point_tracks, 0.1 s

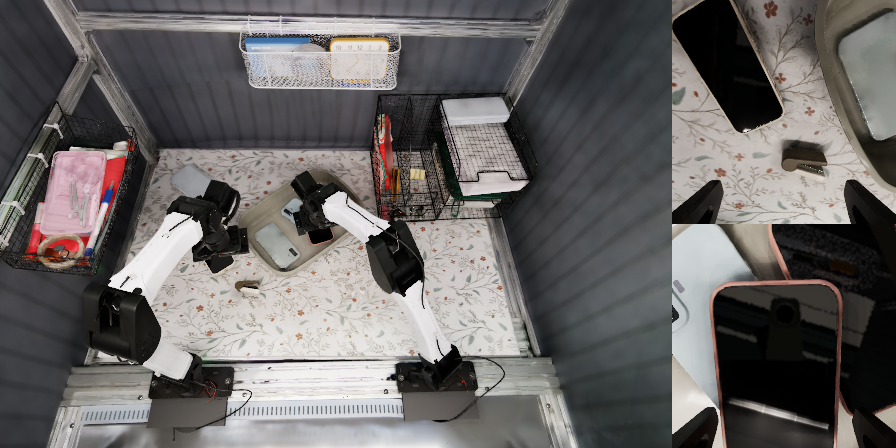R -54 -2 1108, -8 21 97, 96 -26 14, 88. L -288 73 945, -6 39 92, 98 -16 13, 83. Camera 992, 2 -50 -87
0: (319.6, 213.8, 0.991)
1: (301.2, 227.9, 1.101)
2: (335.1, 218.6, 1.116)
10: (214.3, 235.7, 0.835)
11: (245.9, 248.8, 0.952)
12: (205.7, 255.3, 0.939)

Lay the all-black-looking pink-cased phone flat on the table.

0: (318.6, 213.0, 0.989)
1: (299.3, 225.7, 1.098)
2: (333.2, 216.2, 1.114)
10: (214.3, 235.7, 0.835)
11: (245.8, 248.8, 0.951)
12: (205.8, 255.3, 0.939)
